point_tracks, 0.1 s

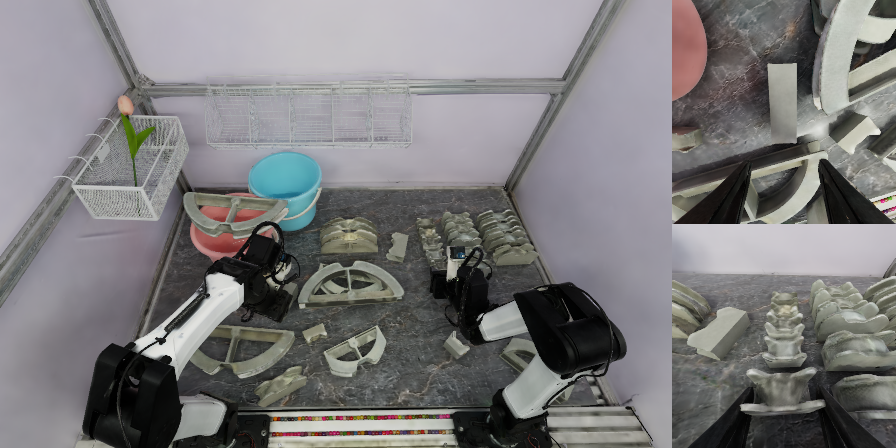R 300 129 955, -7 -42 91, 100 -4 5, 59. L -154 201 828, 10 44 89, 92 30 -25, 65. Camera 864, 0 -64 -77
0: (459.5, 295.8, 0.846)
1: (428.8, 270.6, 0.953)
2: (456.4, 269.2, 0.957)
10: (257.9, 293.6, 0.721)
11: (288.2, 312.6, 0.817)
12: (257.7, 300.3, 0.838)

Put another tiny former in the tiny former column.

0: (458.4, 293.3, 0.853)
1: (435.3, 269.5, 0.963)
2: (448.8, 268.9, 0.965)
10: (263.5, 294.5, 0.744)
11: (291.9, 312.6, 0.841)
12: (261.6, 301.2, 0.861)
